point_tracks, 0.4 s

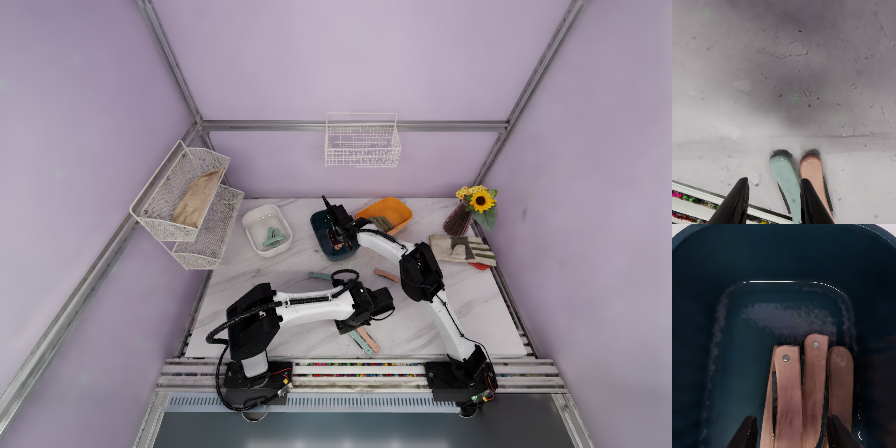R 7 44 1029, -20 7 98, 93 -31 21, 42. L 41 307 796, -7 48 88, 91 -33 25, 33. Camera 885, 0 -63 -78
0: (344.5, 233.6, 0.912)
1: (330.7, 237.1, 1.023)
2: (344.5, 232.3, 1.036)
10: (353.7, 314.6, 0.690)
11: (356.2, 317.1, 0.802)
12: (341.3, 324.0, 0.789)

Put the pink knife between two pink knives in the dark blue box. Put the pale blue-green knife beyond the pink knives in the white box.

0: (374.8, 232.2, 0.817)
1: (354.2, 242.7, 0.917)
2: (366.2, 233.3, 0.940)
10: (364.4, 323.9, 0.686)
11: (362.2, 325.0, 0.798)
12: (350.4, 336.3, 0.777)
